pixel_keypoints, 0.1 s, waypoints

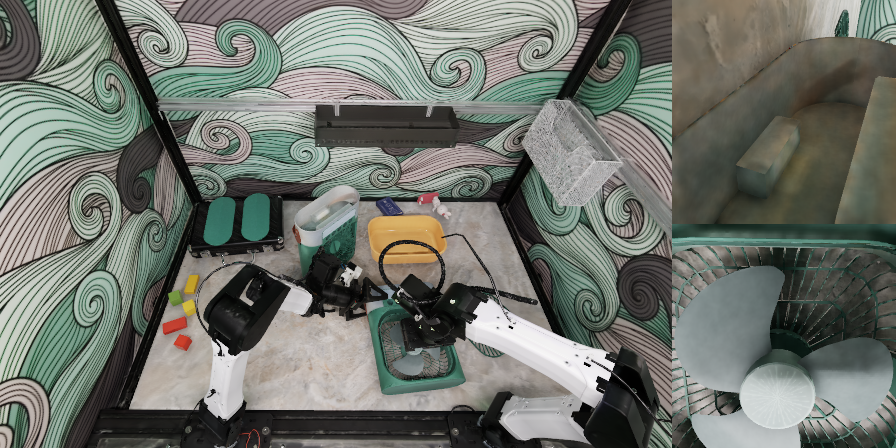R 200 271 778, -1 49 87, 99 -11 7, 61. L 109 221 905, 92 27 28, 39 -62 -68, 88. Camera 884, 1 -65 -76

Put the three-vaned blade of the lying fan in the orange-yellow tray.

R591660537562678532595671534 L499606500547606503531631497
